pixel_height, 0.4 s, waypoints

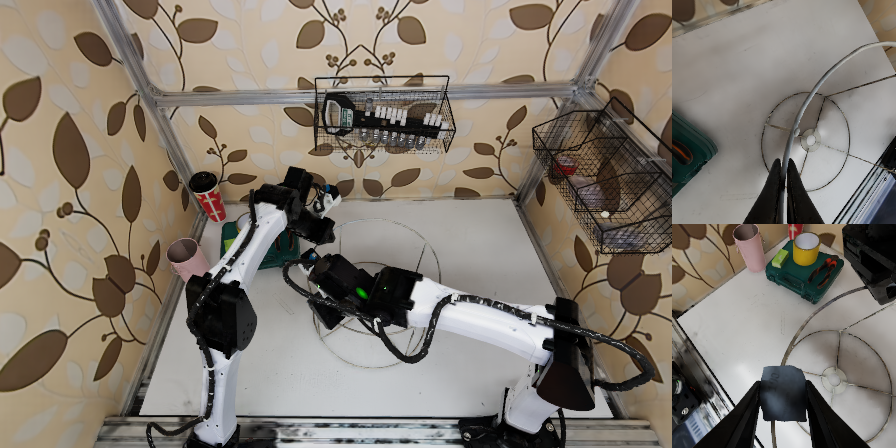R -60 655 356, -49 75 44, 71 5 71, 43. L -45 682 549, 48 84 23, 76 -27 -60, 5. Camera 879, -3 75 66, 100 4 0

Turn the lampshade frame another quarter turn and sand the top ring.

R330316205493483487457 L329237197501499501495
